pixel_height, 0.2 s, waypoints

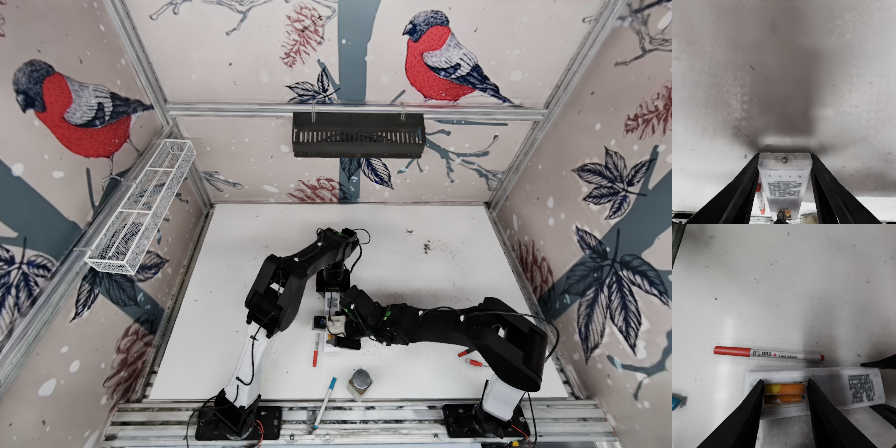R 1 845 307, -62 77 13, 2 -16 99, 42. L 4 870 439, -2 99 -13, 100 2 0, 49. Camera 884, 1 76 64, 100 -2 0

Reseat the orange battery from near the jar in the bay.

R331333040499499500493 L335293008504500497457
